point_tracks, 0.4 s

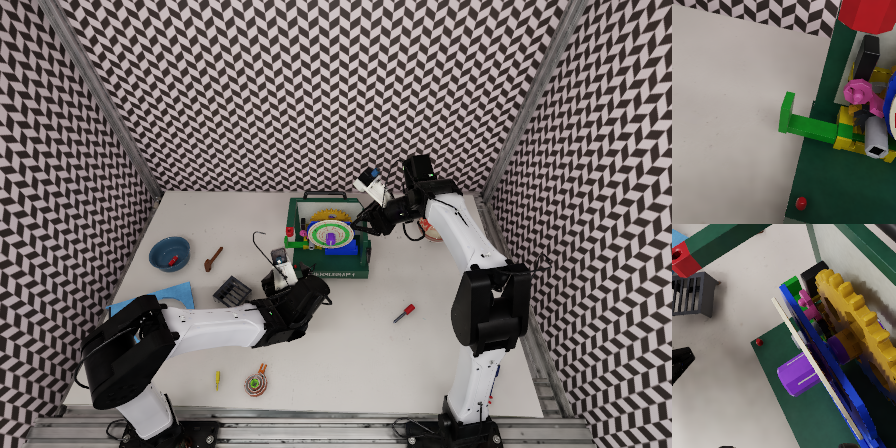R 56 -6 835, -78 22 59, 44 -47 76, 40. L -121 116 855, -19 -48 85, 97 -25 8, 66. Camera 870, 0 -64 -77
0: (402.8, 209.3, 0.764)
1: (354.2, 227.3, 0.812)
2: (363.6, 215.9, 0.857)
10: (291.5, 303.0, 0.753)
11: (304.4, 265.9, 0.858)
12: (270.7, 274.9, 0.852)

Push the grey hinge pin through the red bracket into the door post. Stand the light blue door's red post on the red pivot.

0: (411.1, 217.5, 0.752)
1: (363.0, 233.0, 0.814)
2: (377.5, 226.9, 0.857)
10: (272.4, 303.6, 0.720)
11: (279.3, 267.7, 0.832)
12: (247.9, 287.3, 0.821)
